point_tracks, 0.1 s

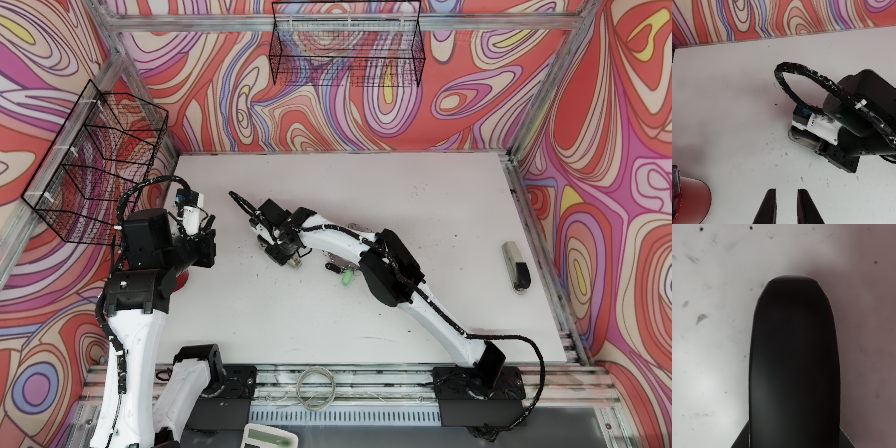R -157 81 1064, -30 32 90, 59 -68 44, 34. L -271 20 794, 16 -32 93, 98 13 -13, 12. Camera 937, -2 -56 -83
0: (288.3, 240.7, 0.957)
1: (274.2, 259.5, 1.052)
2: (286.5, 246.0, 1.076)
10: (176.0, 256.4, 0.683)
11: (215.0, 234.4, 0.792)
12: (200.7, 232.4, 0.796)

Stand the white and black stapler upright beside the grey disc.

0: (287.8, 241.5, 0.956)
1: (275.2, 258.7, 1.055)
2: (284.7, 248.1, 1.073)
10: (176.0, 256.3, 0.683)
11: (214.8, 234.3, 0.792)
12: (200.9, 232.3, 0.796)
